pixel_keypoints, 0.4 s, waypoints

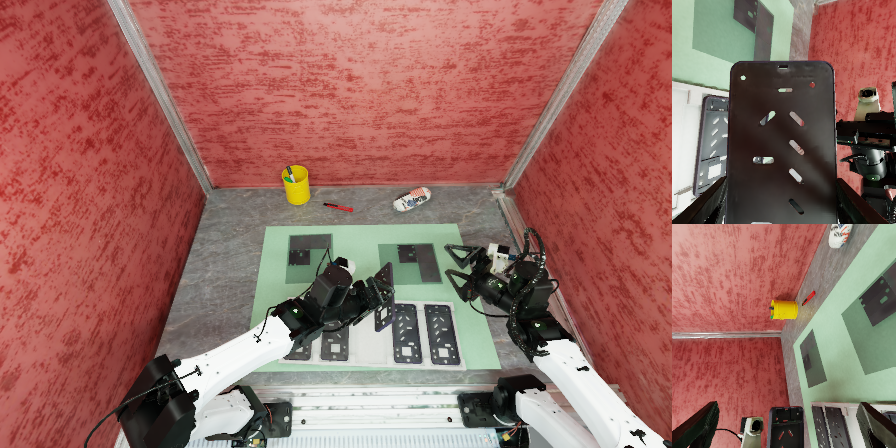R 284 93 767, -58 -45 68, 25 69 67, 94. L 105 177 737, 80 0 60, 48 -62 -63, 74. Camera 883, -2 -61 -79

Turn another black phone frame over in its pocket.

R661600492614536490615576493 L525654520553638595521645546
